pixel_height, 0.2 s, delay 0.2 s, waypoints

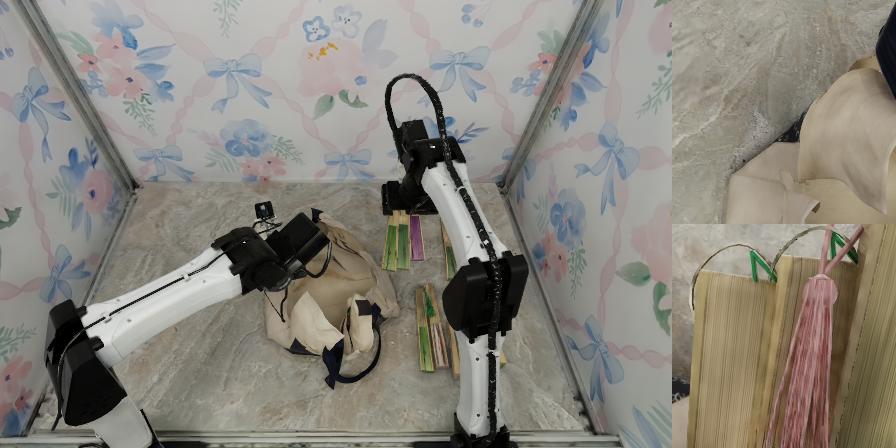R 155 671 587, -3 95 32, 100 1 5, 71. L -118 662 446, -12 76 64, 97 -4 23, 2. Camera 876, 0 77 63, 100 0 0

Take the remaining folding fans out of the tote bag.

R415220092494499495461 L228228227499523517498
